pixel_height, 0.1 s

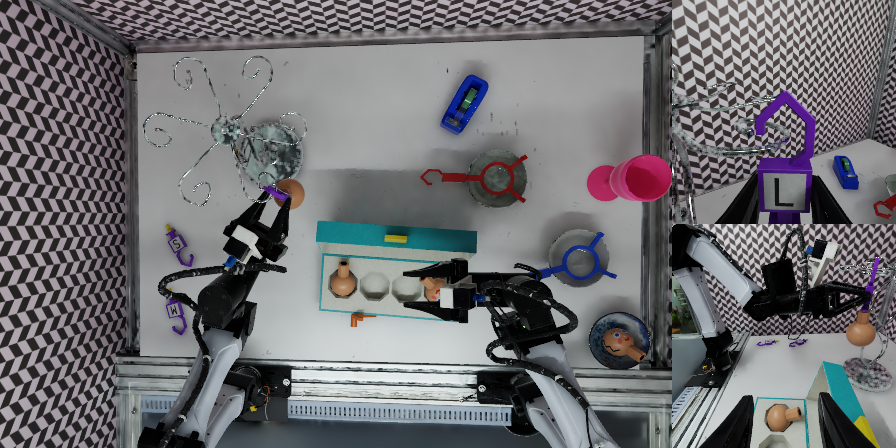R 46 816 -128, -100 0 -1, -1 2 100, 45. L -177 790 23, 47 -17 87, 88 0 -47, 31. Camera 1071, -10 99 -2, 100 10 0

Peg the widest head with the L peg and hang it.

R413287236495506489494 L277199280500500500469
